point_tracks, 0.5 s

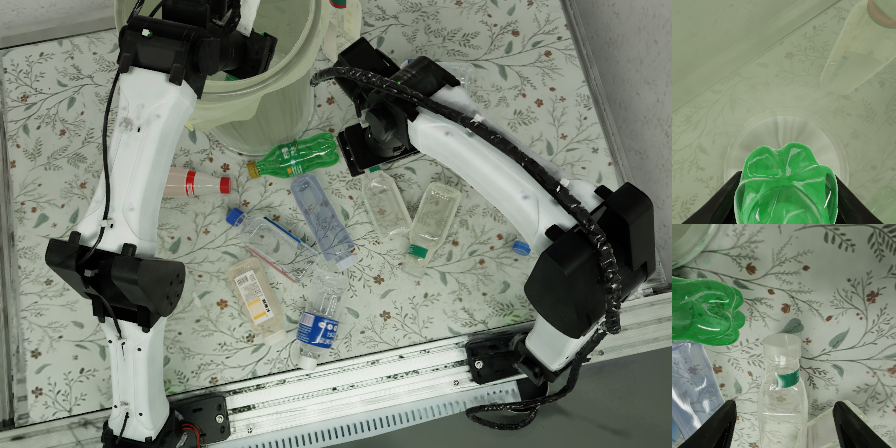R 65 -115 704, -6 9 99, 94 -34 9, 72. L -131 -275 668, 20 -38 90, 91 42 -2, 56. Camera 771, 0 -17 -98
0: (389.0, 130.9, 0.585)
1: (349.3, 162.7, 0.700)
2: (401.4, 144.3, 0.708)
10: (217.2, 47.6, 0.559)
11: (274.1, 56.9, 0.667)
12: (229.6, 36.7, 0.669)

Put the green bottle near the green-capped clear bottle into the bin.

0: (388.9, 130.9, 0.585)
1: (349.6, 162.7, 0.700)
2: (401.2, 144.4, 0.708)
10: (223.7, 52.3, 0.580)
11: (276.4, 61.1, 0.687)
12: (239.4, 46.0, 0.691)
